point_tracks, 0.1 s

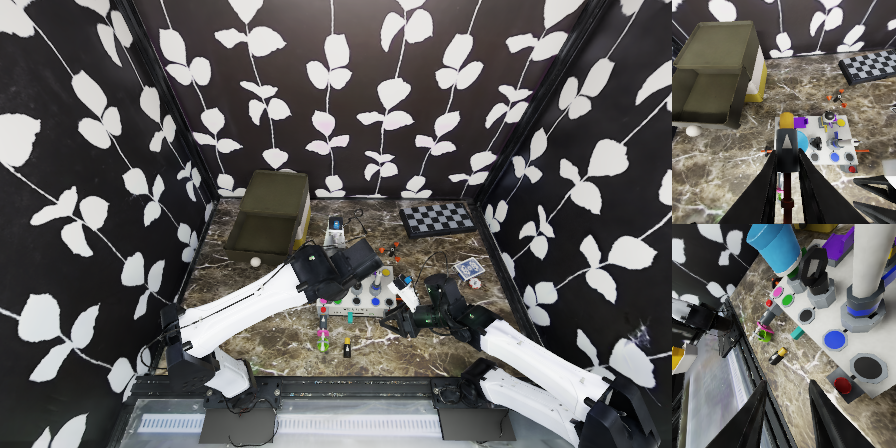R 141 263 764, -80 25 54, 52 -16 84, 43. L -9 90 689, -3 -12 99, 100 7 4, 21. Camera 886, 1 -63 -77
0: (429.7, 316.1, 0.699)
1: (382.7, 324.4, 0.737)
2: (390.9, 314.0, 0.790)
10: (333.2, 274.4, 0.570)
11: (340.6, 260.5, 0.690)
12: (324.0, 259.4, 0.688)

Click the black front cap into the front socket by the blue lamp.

0: (424.7, 322.7, 0.673)
1: (376.5, 323.0, 0.728)
2: (388.8, 313.7, 0.776)
10: (315.5, 258.0, 0.559)
11: (327.4, 247.9, 0.678)
12: (314.7, 246.9, 0.679)
